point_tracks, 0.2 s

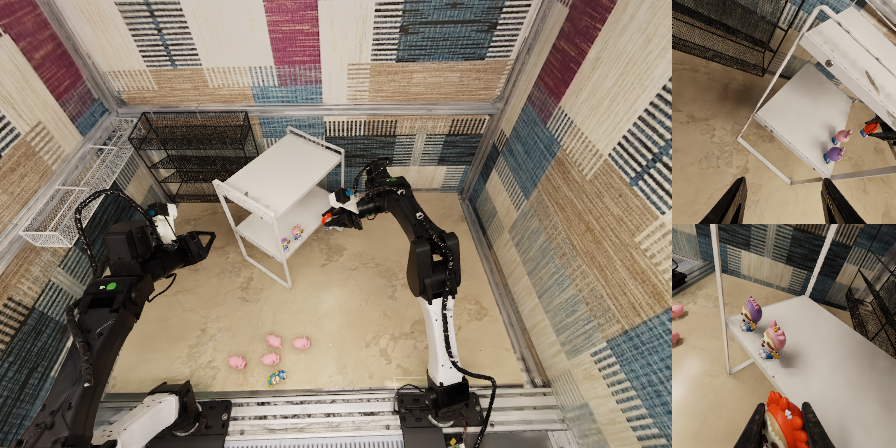R -23 -14 889, -94 30 19, -20 -88 43, 26. L -319 36 744, 31 -34 89, 88 -26 -40, 52. Camera 898, -1 -63 -78
0: (368.0, 206.1, 0.867)
1: (329.4, 226.3, 0.879)
2: (326.4, 212.1, 0.899)
10: (162.3, 261.7, 0.637)
11: (213.4, 235.5, 0.730)
12: (192.3, 242.9, 0.759)

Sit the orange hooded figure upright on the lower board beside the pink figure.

0: (364.0, 208.2, 0.882)
1: (325.4, 226.6, 0.887)
2: (322.7, 214.9, 0.904)
10: (162.3, 261.7, 0.637)
11: (213.7, 235.5, 0.729)
12: (192.1, 243.0, 0.759)
